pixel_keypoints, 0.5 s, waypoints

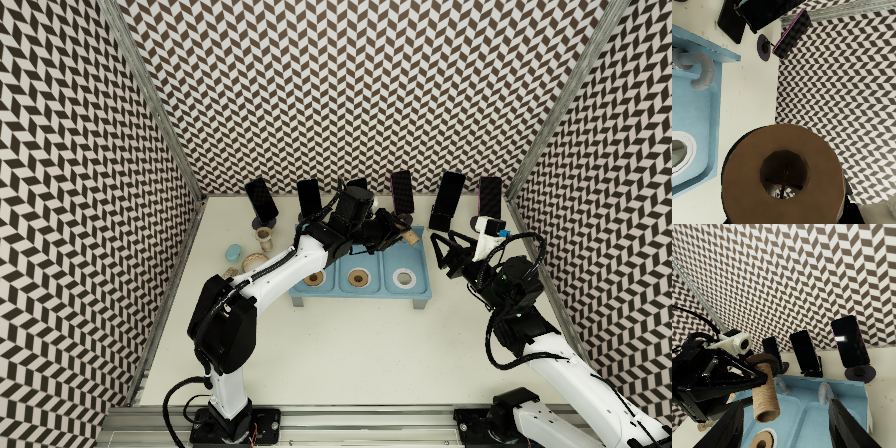R 247 30 745, -47 -68 57, 81 -7 59, 55. L 162 17 798, 85 -1 53, 41 -63 -66, 27. Camera 892, -1 -63 -78

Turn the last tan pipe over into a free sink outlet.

R657575506601536535625526528 L531539516571527530562529521
